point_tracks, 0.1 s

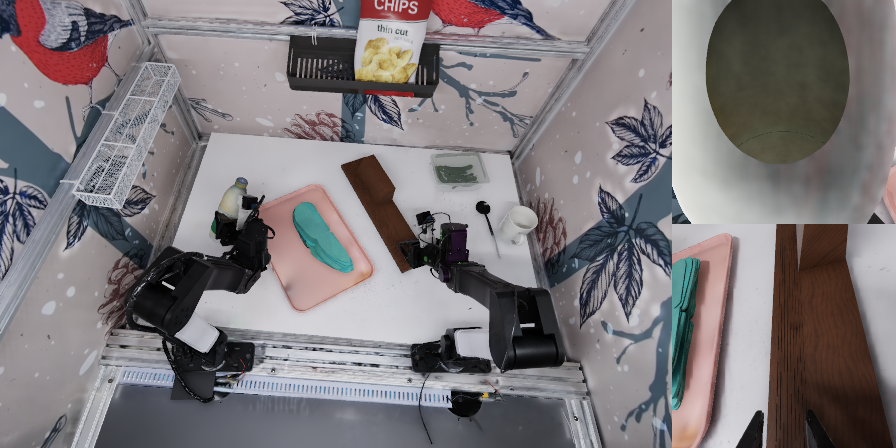R 200 61 1018, -51 -22 83, 86 -18 48, 24. L -296 -26 967, -57 -64 52, 72 -8 69, 62. Camera 969, 2 -50 -87
0: (436.0, 257.5, 0.918)
1: (399.1, 246.7, 1.007)
2: (410.7, 243.5, 1.028)
10: (248.1, 243.4, 0.905)
11: (242.2, 213.5, 0.995)
12: (214.5, 215.5, 0.939)

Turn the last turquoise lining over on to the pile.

0: (435.9, 257.5, 0.918)
1: (399.0, 246.7, 1.007)
2: (410.8, 243.4, 1.028)
10: (239.8, 245.9, 0.908)
11: (228.7, 212.6, 0.975)
12: (214.3, 218.4, 0.959)
